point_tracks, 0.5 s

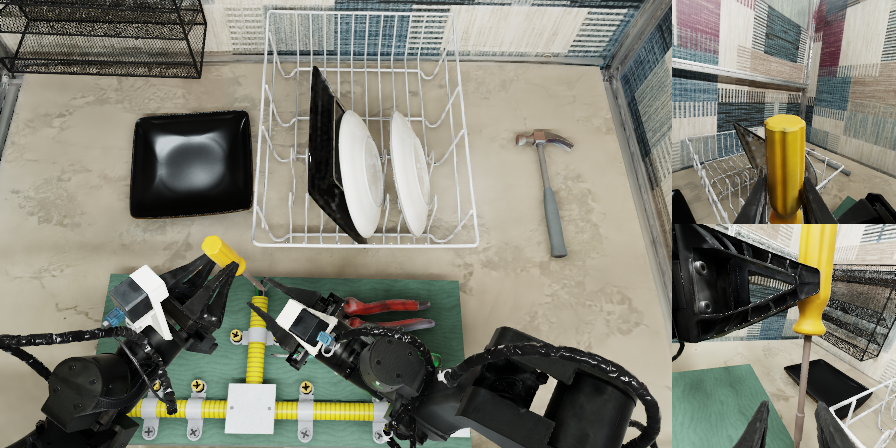R -89 92 735, -83 -55 11, 56 -82 16, 34. L -133 48 666, 64 -77 7, 73 57 -37, 23. Camera 881, 2 -42 -91
0: (344.3, 350.0, 0.722)
1: (253.6, 314.1, 0.730)
2: (277.9, 278.9, 0.739)
10: (152.2, 346.5, 0.658)
11: (233.1, 276.6, 0.658)
12: (208.4, 254.1, 0.674)

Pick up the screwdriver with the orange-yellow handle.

0: (344.9, 349.5, 0.720)
1: (254.2, 312.7, 0.726)
2: (278.2, 278.1, 0.735)
10: (151.0, 346.9, 0.658)
11: (225.2, 270.8, 0.663)
12: (213.8, 260.4, 0.670)
